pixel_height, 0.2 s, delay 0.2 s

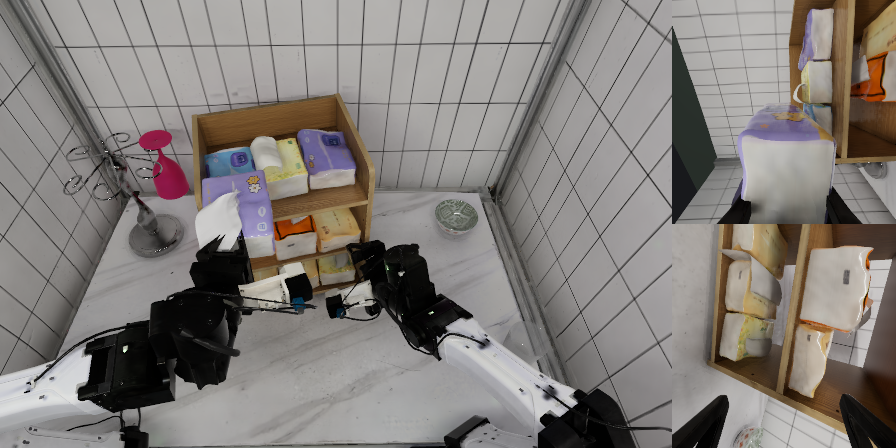R 40 678 453, -49 47 74, -25 -88 39, 93. L -146 452 346, 4 5 100, -4 100 -5, 46. Camera 882, 0 76 64, 100 1 0

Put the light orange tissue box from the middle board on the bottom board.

R357267204500500500500 L236243430501500499493
